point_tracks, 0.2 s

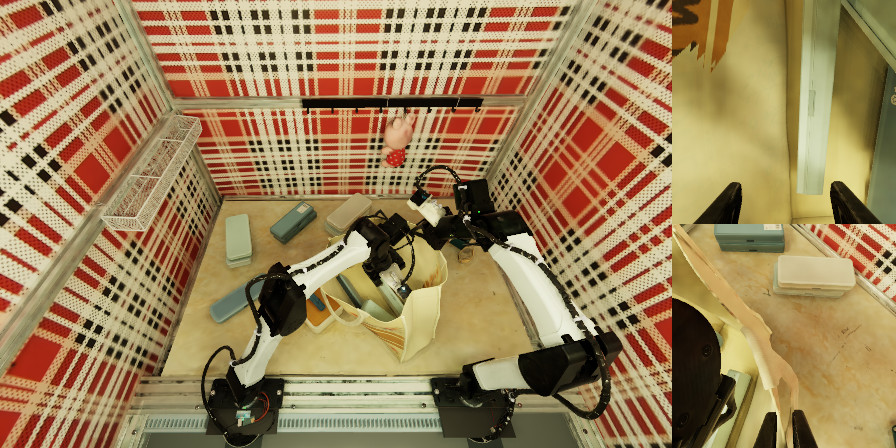R 224 16 752, -48 7 88, 66 -63 41, 9. L 159 158 824, 35 57 75, -82 57 -6, 53. Camera 886, -1 -63 -77
0: (454.6, 227.1, 0.647)
1: (414.4, 233.1, 0.746)
2: (420.0, 226.5, 0.758)
10: (379.4, 257.5, 0.734)
11: (378.7, 283.4, 0.822)
12: (398.2, 269.3, 0.826)

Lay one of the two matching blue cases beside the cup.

0: (454.6, 227.1, 0.646)
1: (415.3, 232.1, 0.747)
2: (419.2, 227.5, 0.755)
10: (379.3, 263.9, 0.748)
11: (376.9, 292.2, 0.826)
12: (396.0, 279.1, 0.837)
